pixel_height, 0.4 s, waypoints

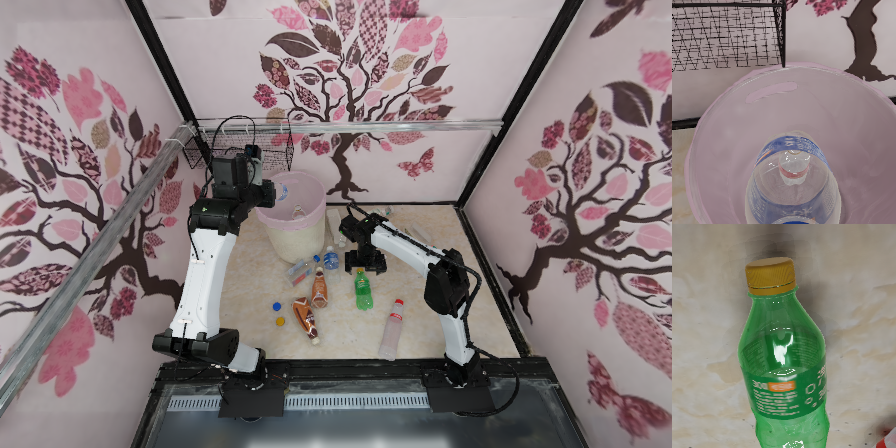R 94 772 424, 2 100 -4, 100 -2 -3, 87. L -200 457 522, 11 49 87, 99 1 -13, 22. Camera 897, -1 77 64, 100 1 0

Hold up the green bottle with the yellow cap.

R365294059500488501501 L273203327458494520490
